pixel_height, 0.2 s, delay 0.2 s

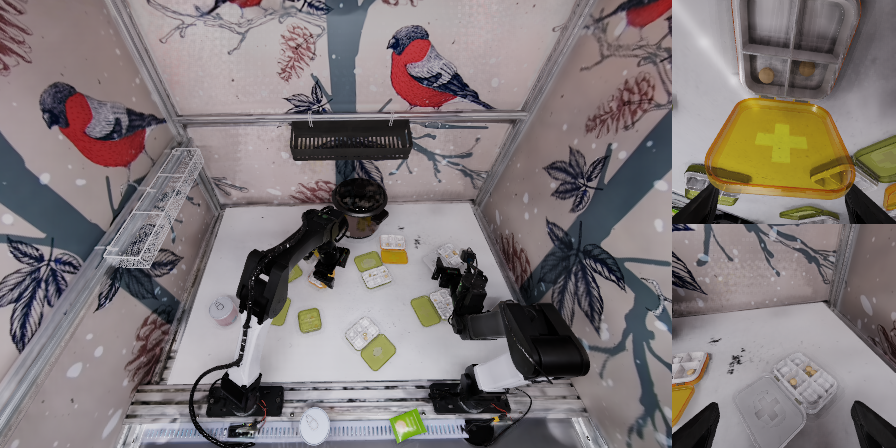R 381 781 489, 17 23 96, 98 1 -18, 91. L -7 809 462, 22 96 -15, 46 3 89, 84. Camera 887, -1 76 65, 100 1 0

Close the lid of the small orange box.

R454263107 L337273083503500500501
